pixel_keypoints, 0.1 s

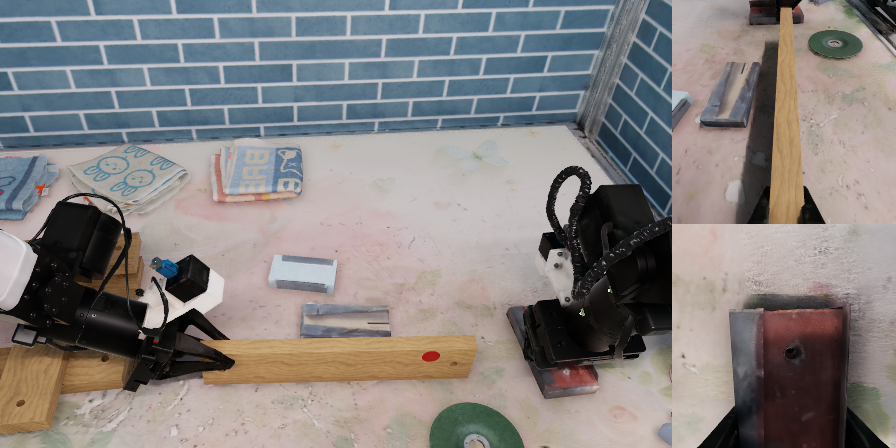R 258 147 662, -7 48 88, 99 -7 12, 62. L -123 140 610, 87 34 37, 5 67 -74, 18. Camera 561, 3 -75 -66

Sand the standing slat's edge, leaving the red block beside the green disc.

R780598453708657466743652459 L276650501385709514387686492
